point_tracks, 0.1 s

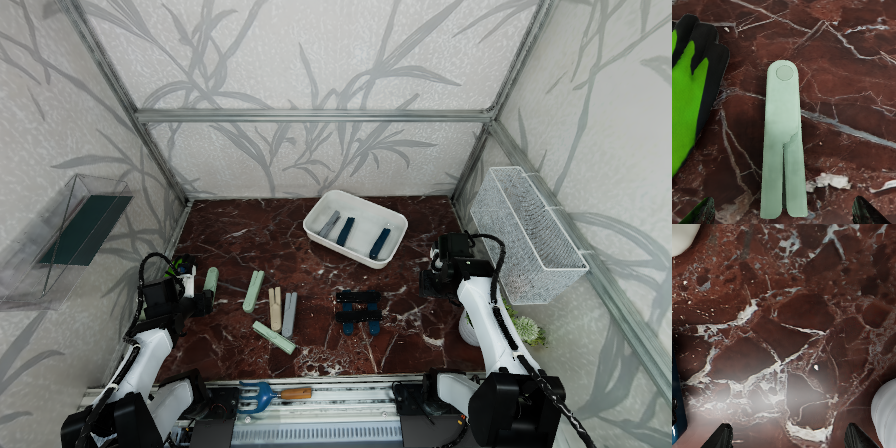R 274 182 804, 1 34 94, 100 7 -4, 58. L -414 215 856, -7 -8 99, 100 -5 7, 73. Camera 891, 1 -63 -78
0: (448.3, 282.0, 0.692)
1: (419.1, 287.4, 0.806)
2: (446.8, 289.5, 0.803)
10: (179.5, 310.8, 0.736)
11: (214.1, 294.5, 0.859)
12: (182.4, 296.5, 0.852)

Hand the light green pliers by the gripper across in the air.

0: (448.3, 282.0, 0.692)
1: (419.0, 287.3, 0.806)
2: (446.9, 289.5, 0.803)
10: (180.2, 313.3, 0.739)
11: (215.1, 297.5, 0.861)
12: (183.7, 299.6, 0.856)
